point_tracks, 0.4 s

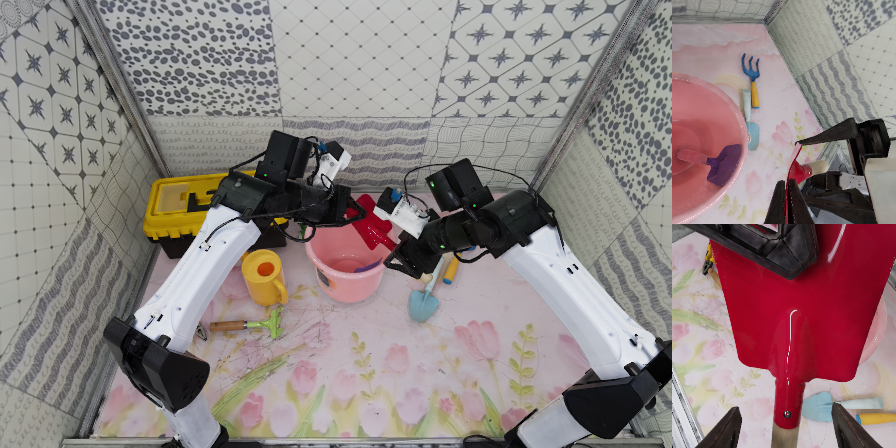R 116 49 715, -52 26 81, 52 -66 54, 67. L 42 -18 703, 79 15 59, 60 -3 -80, 4. Camera 889, 0 -63 -78
0: (446.1, 235.0, 0.617)
1: (387.4, 267.1, 0.691)
2: (407.4, 234.6, 0.739)
10: (303.9, 202.3, 0.631)
11: (362.9, 213.8, 0.693)
12: (354.4, 214.5, 0.712)

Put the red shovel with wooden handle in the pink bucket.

0: (452.6, 236.6, 0.609)
1: (393.9, 270.5, 0.683)
2: (414.2, 237.3, 0.731)
10: (302.0, 201.8, 0.629)
11: (360.5, 212.0, 0.694)
12: (353.4, 212.8, 0.709)
